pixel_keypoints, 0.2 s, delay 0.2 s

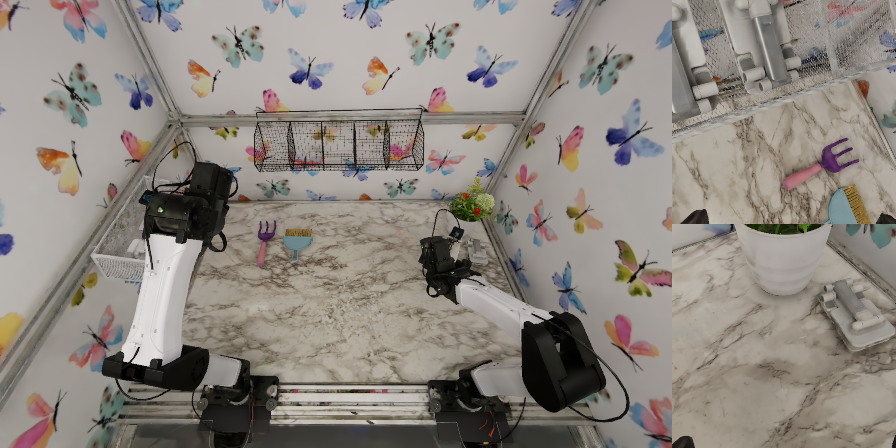R 343 100 873, 46 -20 86, 85 39 -36, 90. L -318 3 650, -51 5 86, 39 -88 28, 77. Camera 881, -2 -65 -76

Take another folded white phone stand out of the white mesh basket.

R604568500592536502630560498 L354499479355473474334536468
